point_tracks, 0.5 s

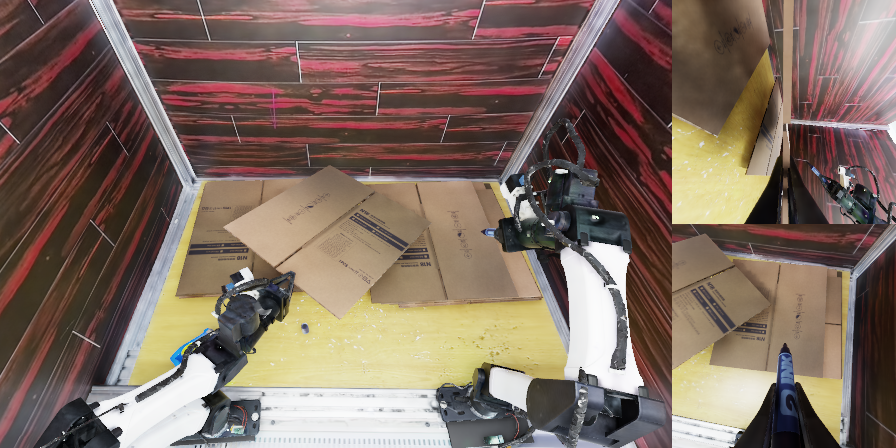R 360 21 715, -8 5 99, 99 -12 9, 18. L -108 127 790, 45 -58 68, 11 -72 -68, 6. Camera 874, -1 -61 -79
0: (541.7, 232.1, 0.596)
1: (494.4, 234.9, 0.713)
2: (510.9, 232.7, 0.717)
10: (260.4, 315.7, 0.708)
11: (290.9, 273.9, 0.781)
12: (290.7, 280.4, 0.799)

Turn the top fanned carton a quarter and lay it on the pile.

0: (541.8, 232.1, 0.596)
1: (498.3, 234.4, 0.714)
2: (507.0, 233.3, 0.716)
10: (254.3, 317.3, 0.693)
11: (265.4, 268.0, 0.769)
12: (266.7, 273.1, 0.784)
